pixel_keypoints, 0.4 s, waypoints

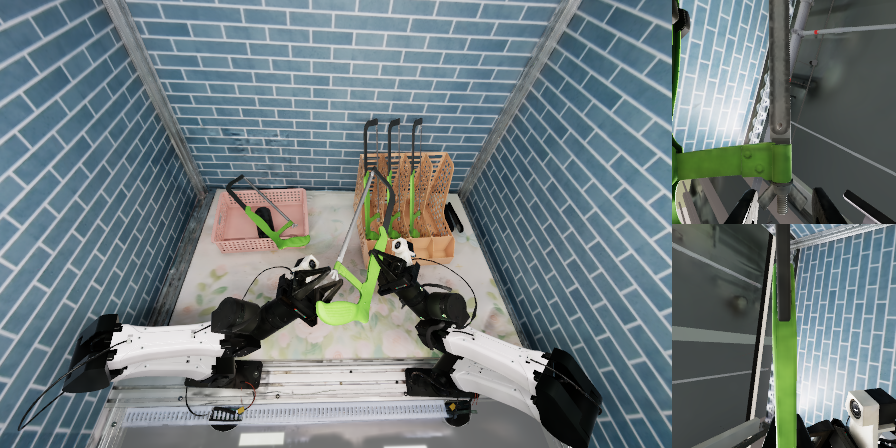R 86 68 611, -68 -70 -20, -61 40 69, 8. L -9 101 514, 78 -57 -26, -62 -67 -41, 35. Camera 882, 5 -62 -78

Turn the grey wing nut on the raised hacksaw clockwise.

R572598500542543504535547496 L448627501493577516499586488
